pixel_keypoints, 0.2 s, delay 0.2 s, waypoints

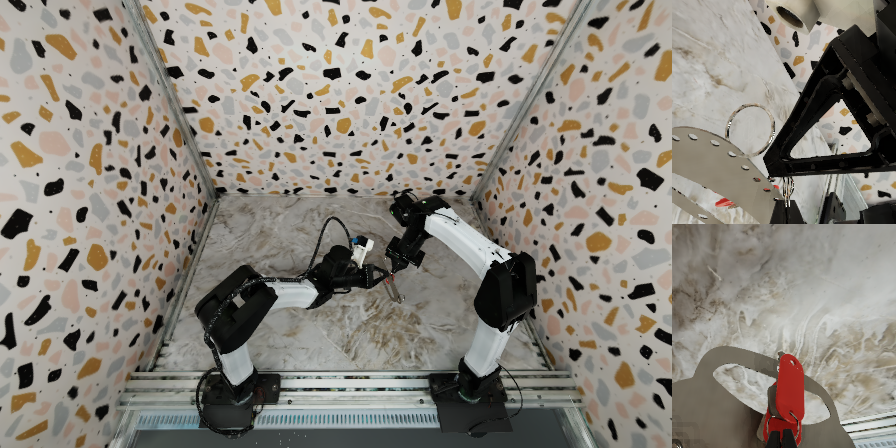R 178 136 837, -23 72 66, 84 48 -24, 2. L 144 147 820, 92 0 39, 39 -13 -91, 2. Camera 874, 3 -64 -76

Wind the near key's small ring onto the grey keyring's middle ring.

R576534478556565493560567499 L511584503548581508546579499
